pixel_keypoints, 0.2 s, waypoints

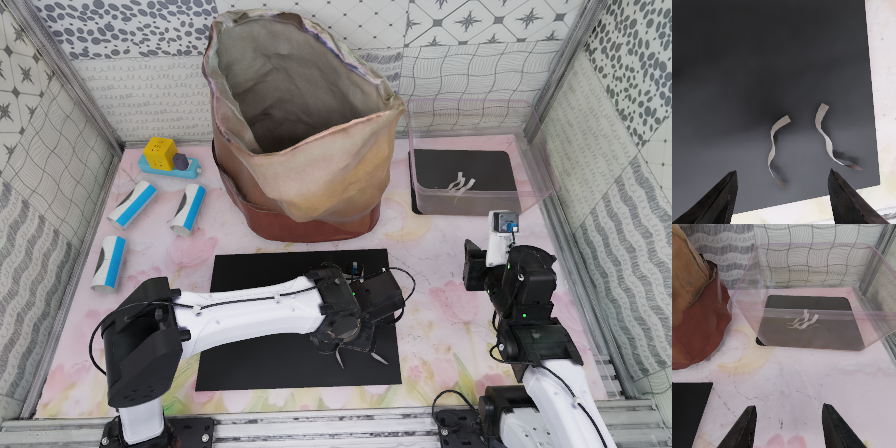R 270 40 765, -2 -53 85, 100 -4 -1, 43. L 21 207 792, 8 38 92, 98 16 -15, 65. Camera 850, -3 -54 -84

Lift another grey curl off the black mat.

R668596500627533500663531500 L503649508529672507483659505
